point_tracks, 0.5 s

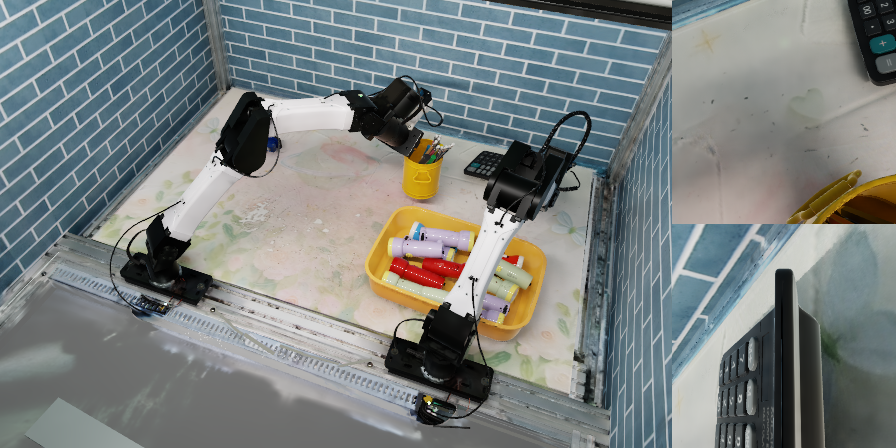R 453 -128 1425, -4 -32 95, 44 84 30, 8. L 183 -193 1354, 51 10 86, 70 53 -48, 8. Camera 992, 0 -70 -72
0: (534.2, 185.4, 1.312)
1: (514.6, 168.3, 1.421)
2: (518.5, 177.9, 1.430)
10: (391.5, 130.9, 1.251)
11: (417.4, 145.8, 1.347)
12: (408.2, 140.3, 1.361)

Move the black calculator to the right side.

0: (533.4, 191.7, 1.321)
1: (516.7, 175.2, 1.432)
2: (519.5, 182.1, 1.438)
10: (405.8, 147.4, 1.256)
11: (433.2, 164.5, 1.345)
12: (427.6, 160.1, 1.357)
